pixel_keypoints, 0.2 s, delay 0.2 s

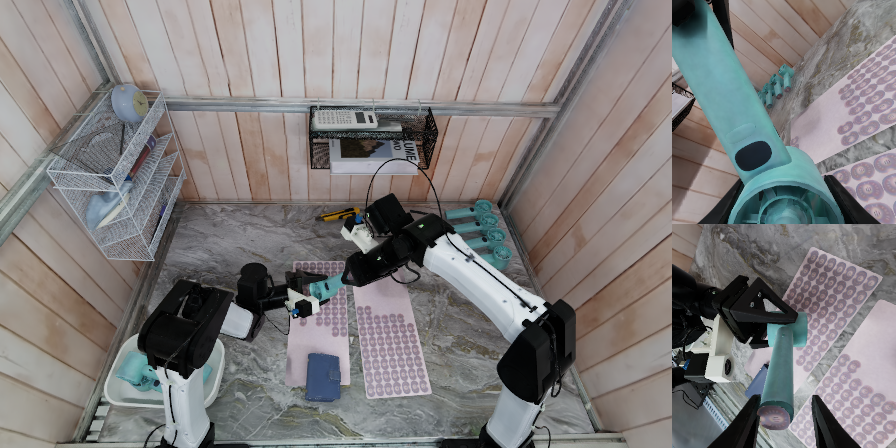R 37 120 798, -54 45 71, 74 -15 66, 42. L -31 164 889, 95 -12 30, 7 98 18, 53. Camera 896, 3 -64 -76

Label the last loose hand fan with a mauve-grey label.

R561545459512578462534566470 L441612501488609498487591508
